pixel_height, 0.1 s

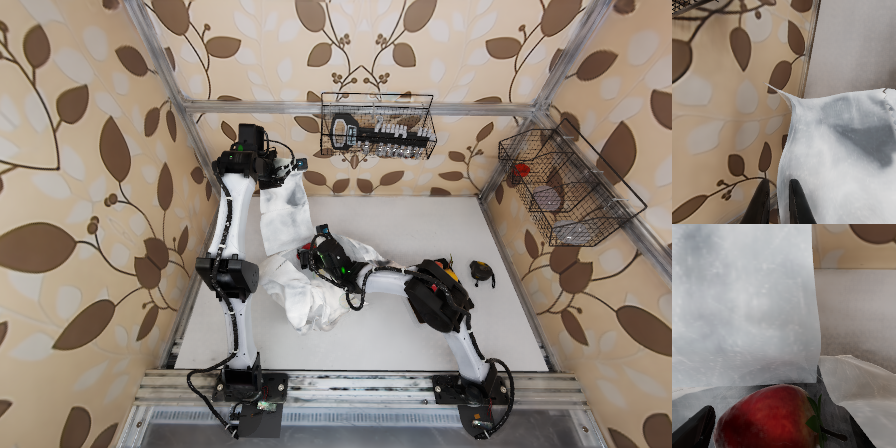R -82 796 527, -54 42 73, 84 29 46, 90. L -170 569 654, 23 70 68, 14 66 -74, 12. Camera 890, 0 78 62, 100 0 0

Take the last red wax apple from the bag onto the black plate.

R313245107499506510501 L277176314495496502488
